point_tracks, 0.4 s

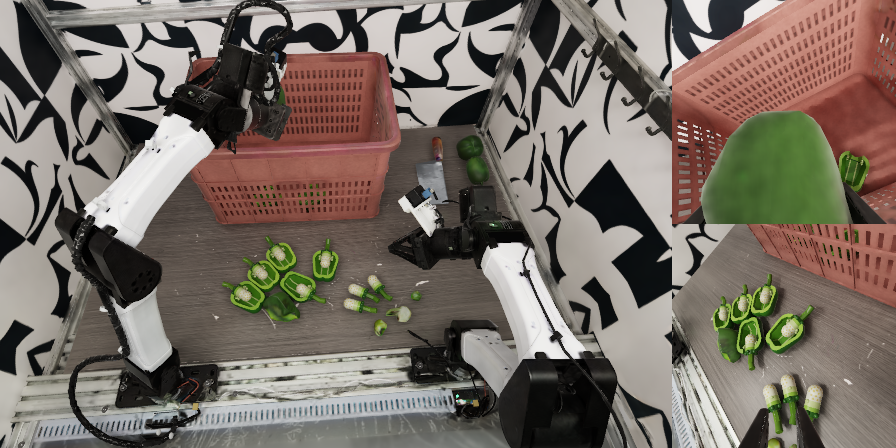R 127 46 768, -75 9 66, 60 -33 73, 19. L -145 -234 764, 7 -32 94, 90 44 8, 68. Camera 841, -2 -57 -82
0: (452.4, 243.1, 0.689)
1: (392.5, 249.9, 0.754)
2: (401.6, 242.8, 0.782)
10: (248.5, 112.7, 0.651)
11: (285.1, 120.1, 0.767)
12: (246.1, 100.4, 0.760)

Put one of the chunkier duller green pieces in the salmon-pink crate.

0: (452.3, 243.1, 0.689)
1: (392.6, 249.8, 0.754)
2: (401.5, 242.9, 0.782)
10: (247.1, 105.2, 0.661)
11: (284.8, 106.6, 0.773)
12: (245.8, 90.3, 0.767)
